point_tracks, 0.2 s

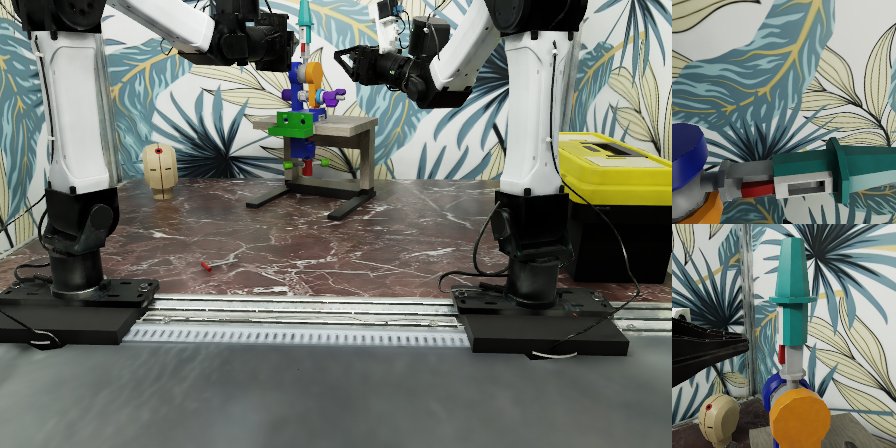R 22 -322 1038, -75 -39 53, 64 -24 73, 44. L -84 -358 1059, 41 -32 85, 3 -93 -37, 0. Camera 354, 0 -95 -32
0: (398.2, 71.4, 0.974)
1: (336.7, 56.6, 1.014)
2: (357.5, 56.2, 1.061)
10: (260.5, 43.6, 0.957)
11: (293.1, 35.9, 1.056)
12: (293.0, 46.6, 1.063)

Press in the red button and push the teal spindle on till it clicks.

0: (398.3, 71.4, 0.974)
1: (336.7, 56.7, 1.014)
2: (357.5, 56.3, 1.061)
10: (262.2, 53.5, 0.970)
11: (294.9, 46.0, 1.069)
12: (295.3, 56.6, 1.075)
